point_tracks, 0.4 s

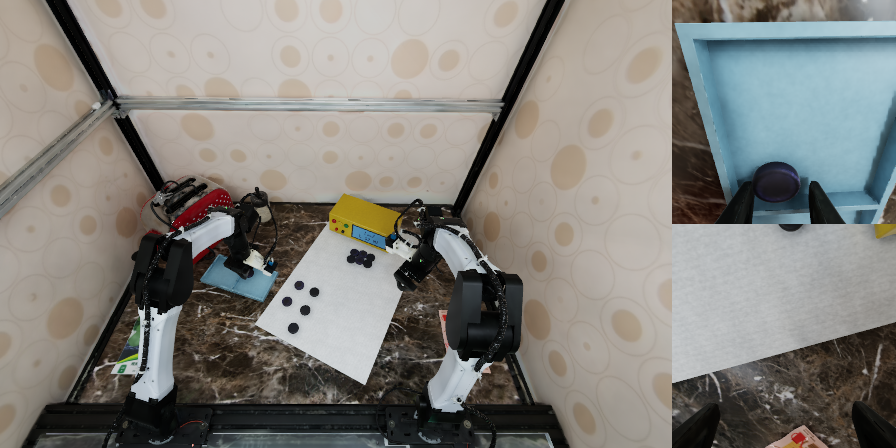R 217 152 863, -14 58 81, 69 -53 50, 93. L -289 153 961, -3 69 72, -33 68 -66, 37. Camera 845, 2 -67 -74
0: (426.4, 256.1, 0.767)
1: (399.1, 288.6, 0.835)
2: (421.0, 264.6, 0.891)
10: (239.2, 247.6, 0.875)
11: (242.3, 278.0, 0.943)
12: (251.5, 264.4, 0.980)

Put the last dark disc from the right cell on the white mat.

0: (426.4, 256.0, 0.766)
1: (399.0, 288.5, 0.835)
2: (421.1, 264.5, 0.891)
10: (240.3, 248.6, 0.881)
11: (243.7, 278.4, 0.950)
12: (252.6, 264.8, 0.987)
